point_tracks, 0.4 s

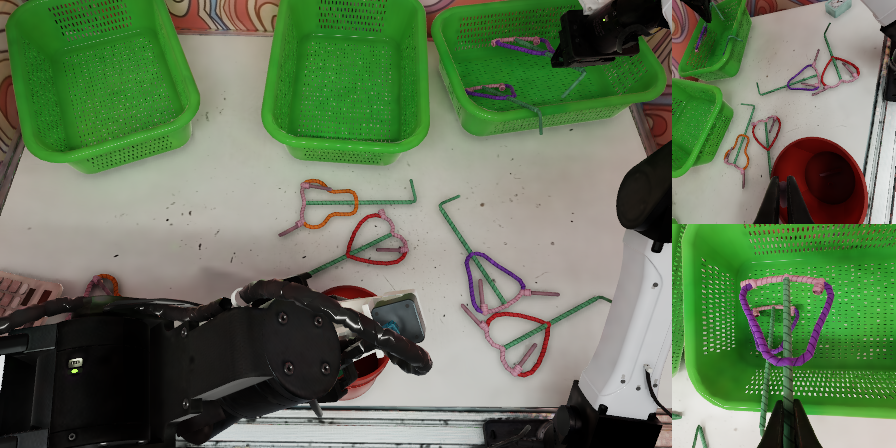R 341 -249 719, -18 7 98, 97 -13 19, 7. L 15 83 456, 59 -16 79, 30 95 -3, 4. Camera 690, 3 -45 -89
0: (622.4, 20.2, 0.602)
1: (553.6, 59.9, 0.717)
2: (569.2, 58.8, 0.722)
10: (262.3, 358.2, 0.360)
11: (355.1, 322.3, 0.455)
12: (347.3, 298.0, 0.456)

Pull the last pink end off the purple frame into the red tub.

0: (613.7, 44.0, 0.642)
1: (554.6, 80.5, 0.759)
2: (568.7, 78.3, 0.763)
10: (267.7, 365.4, 0.370)
11: (357.0, 330.1, 0.465)
12: (351.0, 309.9, 0.466)
